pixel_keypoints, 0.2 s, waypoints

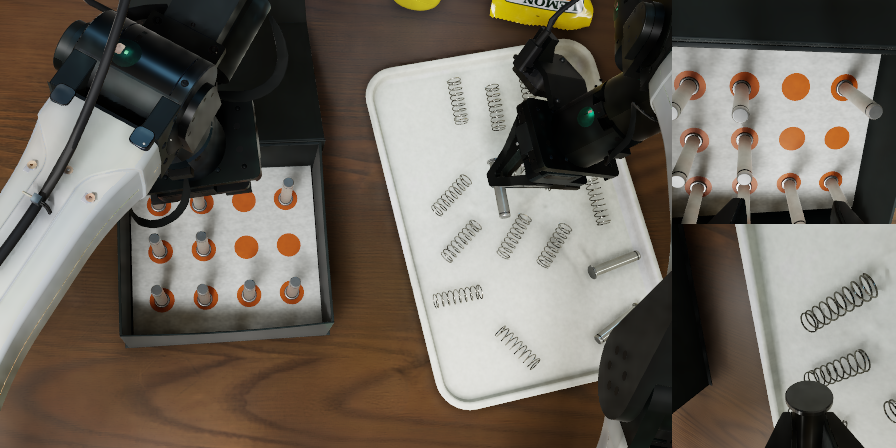R 158 -45 826, -56 33 76, 81 5 58, 10. L -105 -44 735, 5 16 99, 99 -13 -3, 31. Camera 872, 11 -24 -96

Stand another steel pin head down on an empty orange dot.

R736373488614437473627455464 L356407467453447457387472474
